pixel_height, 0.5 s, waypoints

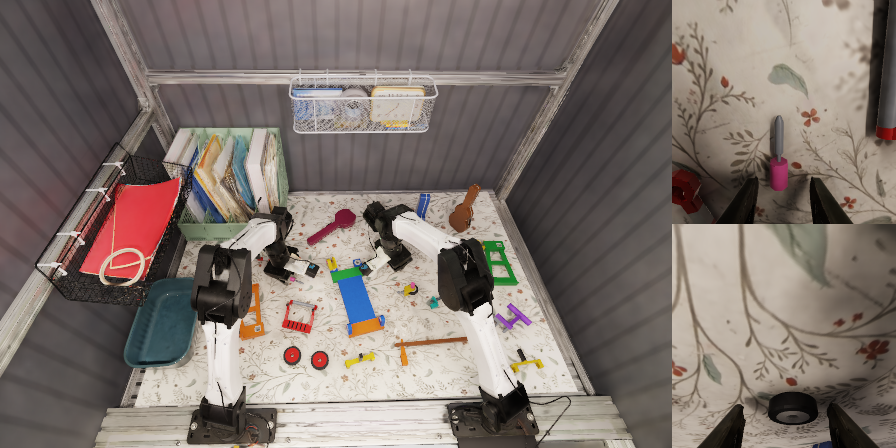R 187 876 552, 23 97 12, -51 2 86, 57. L -148 870 491, 14 99 -6, -36 0 -93, 35. Camera 894, 0 78 63, 100 0 0

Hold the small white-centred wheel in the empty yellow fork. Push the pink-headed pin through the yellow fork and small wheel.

R394260015501502501499 L289276017501499501499
